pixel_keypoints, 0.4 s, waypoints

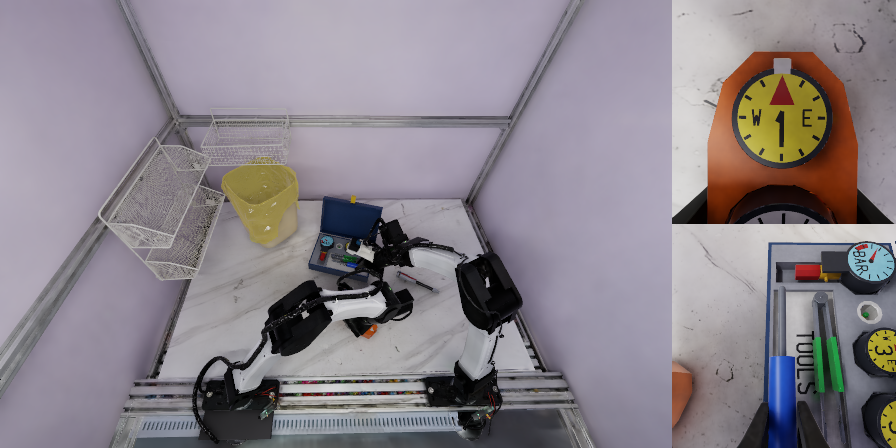R 80 145 955, -65 34 68, 25 -75 61, 16. L 67 300 896, -27 37 89, 73 -53 44, 68. Camera 901, 2 -64 -77

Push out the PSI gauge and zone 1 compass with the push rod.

R550549499522567505523559495 L533636505522632494512646512
